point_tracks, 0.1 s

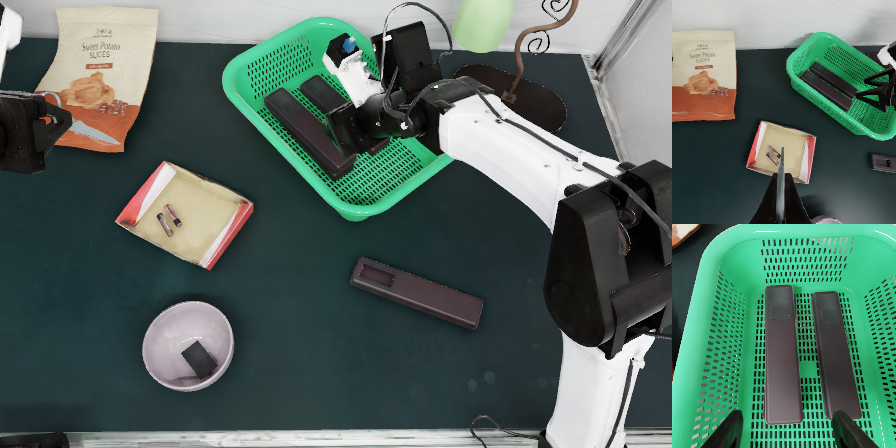R 16 -157 770, -47 -11 87, 77 -54 35, 63. L -288 -107 521, 26 -30 92, 96 14 -22, 4. Camera 728, 5 -47 -88
0: (391.0, 115.2, 0.665)
1: (325.1, 134.2, 0.755)
2: (366.5, 108.6, 0.784)
10: (-54.7, 137.7, 0.411)
11: (67.4, 121.8, 0.519)
12: (48.2, 119.6, 0.524)

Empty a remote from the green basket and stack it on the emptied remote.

0: (386.7, 111.7, 0.663)
1: (321.5, 127.5, 0.754)
2: (363.7, 102.3, 0.781)
10: (-54.7, 137.9, 0.411)
11: (65.9, 121.6, 0.519)
12: (49.6, 119.7, 0.524)
